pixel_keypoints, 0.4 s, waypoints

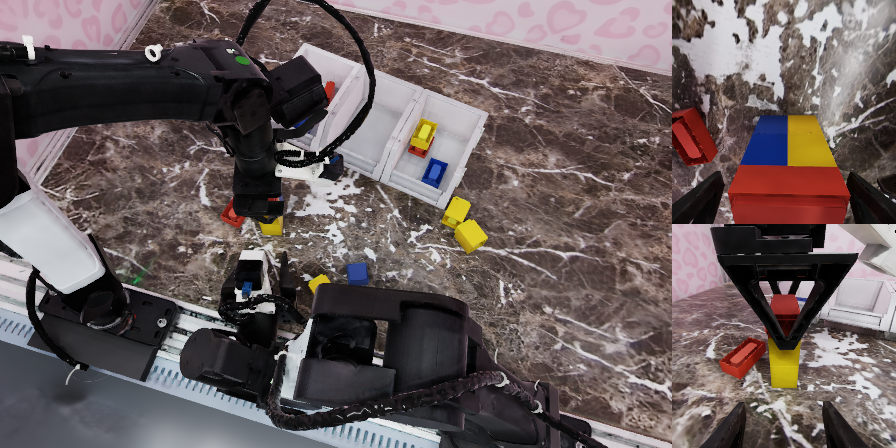R -107 55 703, 1 -83 55, 100 1 -1, 54. L -105 -49 719, 1 43 90, 1 90 -43, 87. Camera 714, 1 -43 -90

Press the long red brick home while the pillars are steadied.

R421669500404554500456555500 L421395520430509514434417518
